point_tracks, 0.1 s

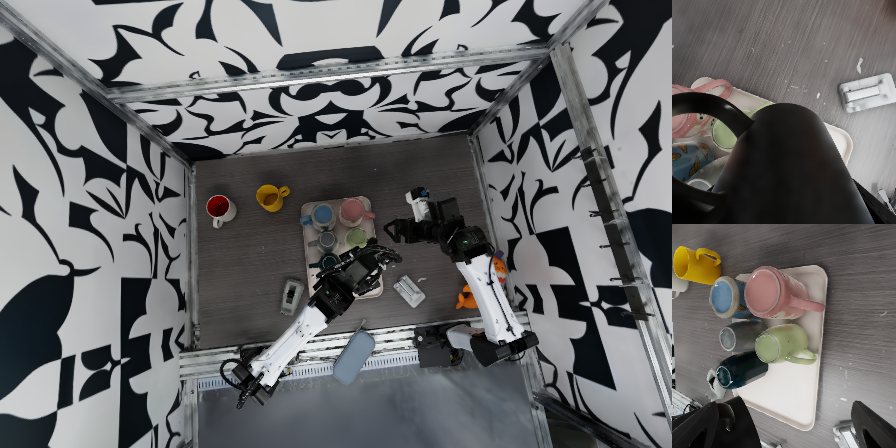R 187 10 858, -52 -8 85, 86 -9 51, 93. L 88 120 852, 41 -15 90, 49 87 -8, 81. Camera 1088, 1 -19 -98
0: (431.4, 231.3, 0.755)
1: (384.4, 229.1, 0.829)
2: (412.9, 225.5, 0.886)
10: (351.1, 277.7, 0.745)
11: (374.5, 280.0, 0.848)
12: (357.6, 249.8, 0.856)

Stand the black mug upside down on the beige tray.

0: (432.0, 233.1, 0.759)
1: (385.5, 231.9, 0.835)
2: (414.4, 228.6, 0.891)
10: (357.6, 279.2, 0.795)
11: (365.0, 287.5, 0.908)
12: (353.7, 263.2, 0.919)
